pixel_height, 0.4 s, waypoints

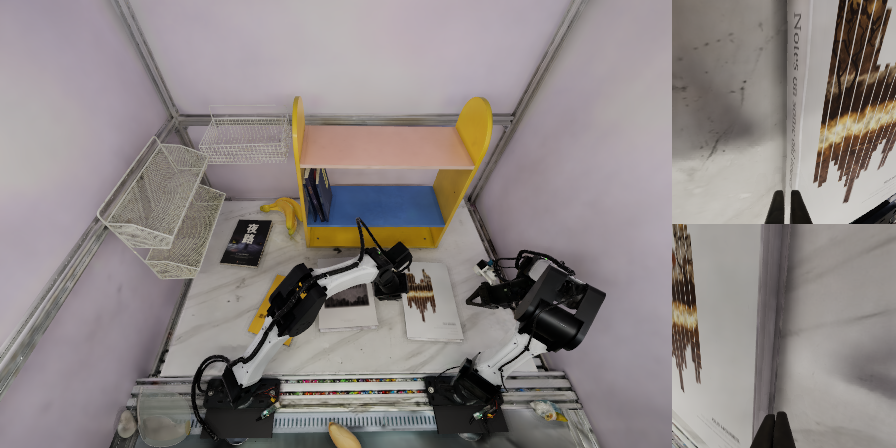R 431 841 362, -56 82 13, 83 56 7, 0. L 204 845 379, 45 89 -4, 89 -45 -3, 0. Camera 893, 0 78 63, 100 0 0

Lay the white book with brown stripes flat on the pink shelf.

R468300042503501498500 L398296045501501498500
